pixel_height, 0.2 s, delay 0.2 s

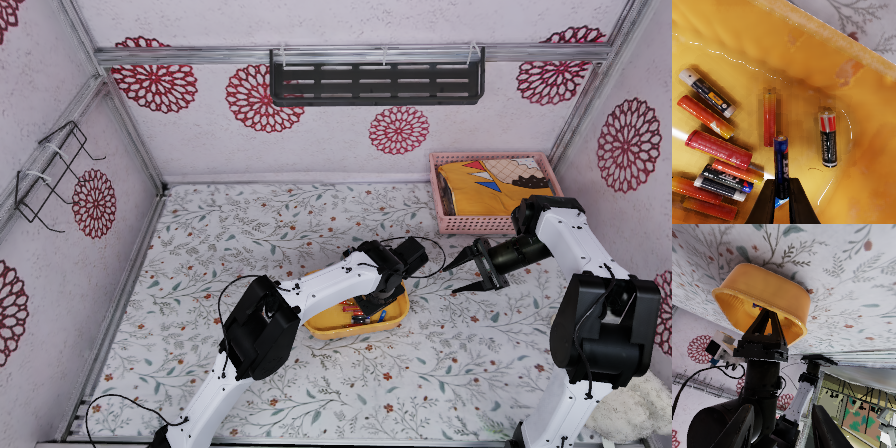R 222 709 426, -78 62 -4, 32 34 -88, 40. L 69 838 448, -1 96 27, 84 -14 52, 9. Camera 882, -2 78 63, 100 3 0

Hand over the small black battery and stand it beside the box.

R454279174500500500499 L365291094512561488491
